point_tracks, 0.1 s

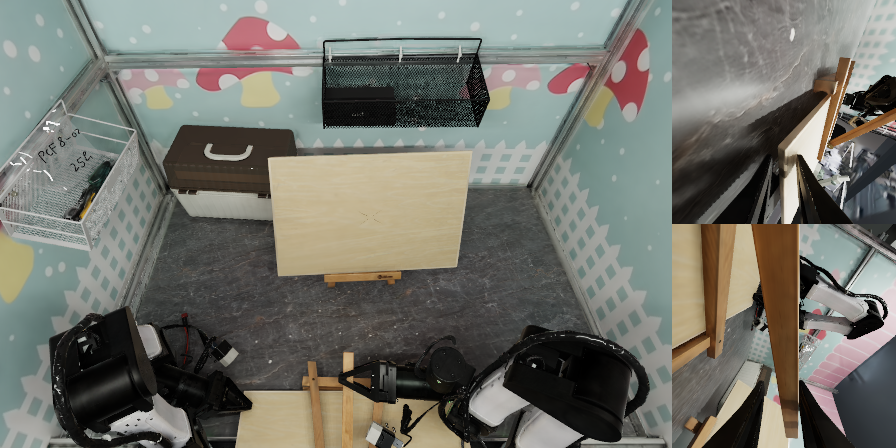R 19 286 725, -100 -3 9, -8 -29 -95, 35. L -191 372 794, 80 47 38, 60 -55 -58, 26. Camera 880, 0 -64 -77
0: (411.8, 382.5, 0.715)
1: (347.1, 376.7, 0.752)
2: (345.6, 379.3, 0.699)
10: (186.4, 388.5, 0.749)
11: (247.3, 403.5, 0.781)
12: (237.0, 409.8, 0.807)

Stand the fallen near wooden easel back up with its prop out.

0: (411.5, 382.2, 0.712)
1: (346.4, 375.8, 0.748)
2: (345.3, 378.1, 0.695)
10: (191.2, 390.0, 0.750)
11: (252.3, 403.2, 0.782)
12: (242.5, 409.8, 0.808)
